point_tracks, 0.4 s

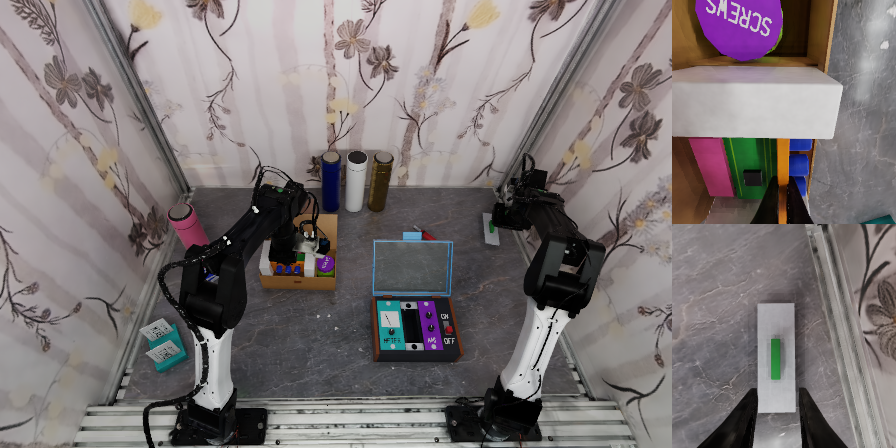R 510 -7 1033, 9 19 98, 98 17 -12, 32. L -134 100 907, -3 63 78, -2 78 -63, 7. Camera 882, 1 -62 -78
0: (518.1, 213.3, 0.916)
1: (492.0, 220.4, 1.036)
2: (509.6, 223.3, 1.030)
10: (282.6, 234.3, 0.813)
11: (286.3, 265.1, 0.898)
12: (287.4, 256.8, 0.915)

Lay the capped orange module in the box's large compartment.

0: (518.1, 213.4, 0.916)
1: (492.1, 220.4, 1.036)
2: (509.5, 223.3, 1.030)
10: (282.4, 237.0, 0.823)
11: (286.5, 266.0, 0.911)
12: (287.3, 259.8, 0.923)
